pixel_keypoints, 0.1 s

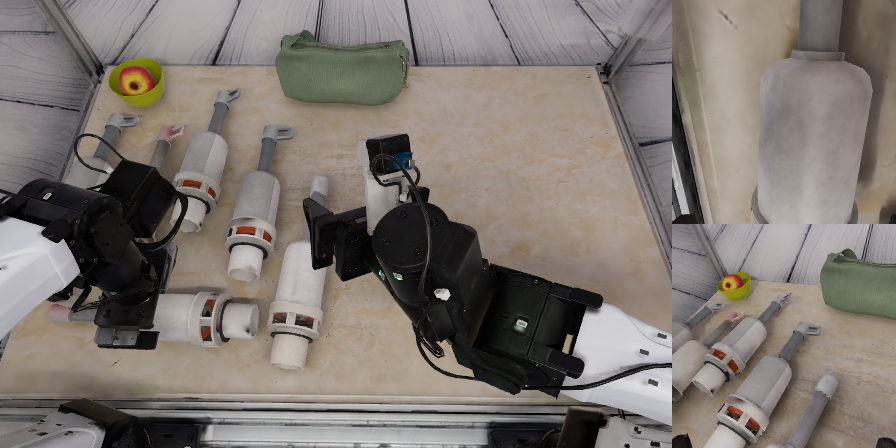R 13 -28 497, -45 -56 70, 89 -26 37, 85. L -254 118 599, -7 50 86, 1 -86 51, 85. Camera 695, -1 -47 -88

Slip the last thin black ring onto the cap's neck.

R568561500467482498551448501 L267549400314553424294672413
